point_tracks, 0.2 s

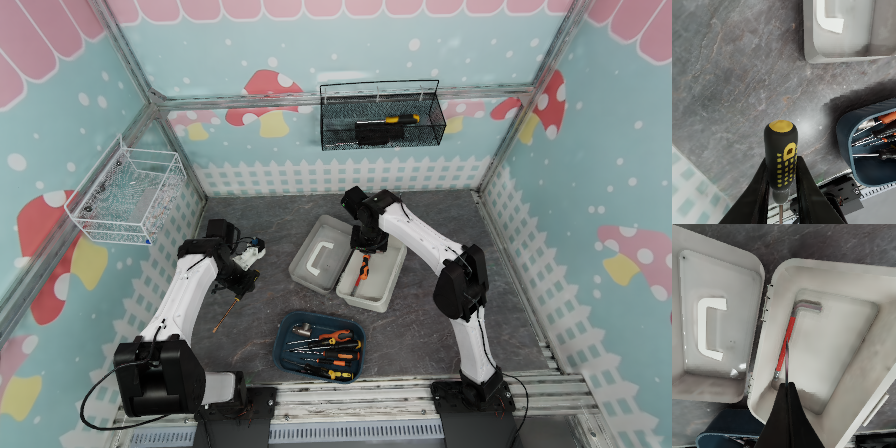R 94 80 892, 1 49 87, 99 14 -9, 2. L -250 170 817, 12 46 88, 87 38 -32, 26. Camera 890, -1 -62 -79
0: (370.7, 232.1, 0.787)
1: (363.3, 249.8, 0.892)
2: (370.5, 250.9, 0.891)
10: (227.1, 271.0, 0.712)
11: (252.7, 288.7, 0.810)
12: (239.8, 281.2, 0.825)

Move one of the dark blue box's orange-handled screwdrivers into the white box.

0: (373.8, 236.9, 0.828)
1: (369.0, 253.6, 0.934)
2: (375.2, 255.0, 0.930)
10: (227.2, 271.0, 0.712)
11: (249.0, 286.5, 0.814)
12: (243.5, 283.3, 0.820)
